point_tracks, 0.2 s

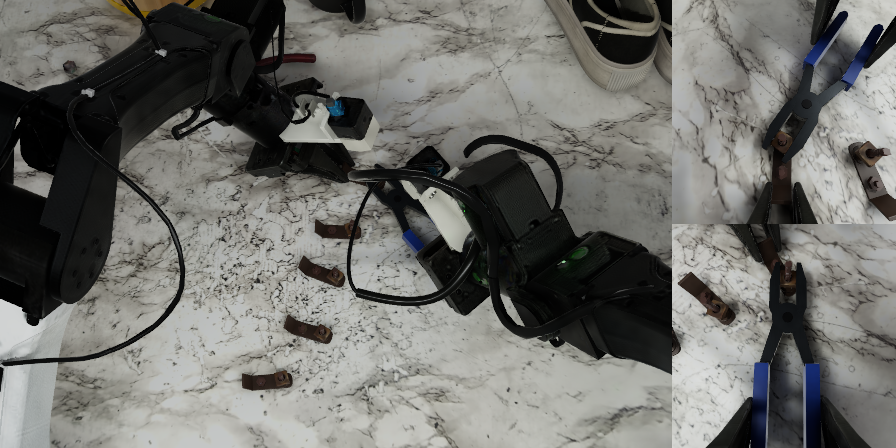R 109 21 876, -34 -10 93, 77 -60 22, 46. L 5 -62 921, 71 44 55, -32 90 -31, 14. Camera 858, -1 -35 -94
0: (505.2, 260.8, 0.764)
1: (418.9, 264.8, 0.868)
2: (466.9, 225.4, 0.883)
10: (255.4, 108.3, 0.855)
11: (335.2, 180.2, 0.915)
12: (345.4, 152.4, 0.926)

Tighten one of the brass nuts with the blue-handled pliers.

0: (490.7, 278.8, 0.760)
1: (418.0, 264.2, 0.870)
2: (462.9, 240.7, 0.878)
10: (257.5, 109.7, 0.855)
11: (339.2, 176.7, 0.917)
12: (345.3, 160.5, 0.923)
